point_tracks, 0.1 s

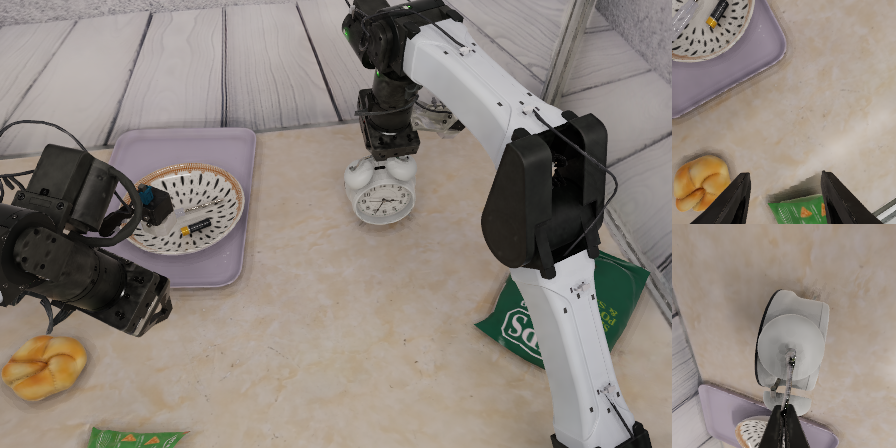R 66 -105 827, -5 44 90, 18 89 -43, 4. L -225 90 652, 18 33 93, 90 33 -29, 50. Camera 718, 0 -66 -75
0: (392.5, 101.3, 0.719)
1: (379.1, 146.4, 0.832)
2: (382.5, 159.8, 0.822)
10: (81.6, 276.2, 0.540)
11: (167.6, 312.6, 0.642)
12: (119.4, 290.1, 0.662)

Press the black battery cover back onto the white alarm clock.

0: (390.4, 99.5, 0.726)
1: (377.7, 142.0, 0.840)
2: (380.6, 153.9, 0.832)
10: (81.5, 276.4, 0.540)
11: (167.5, 312.8, 0.641)
12: (119.3, 290.3, 0.662)
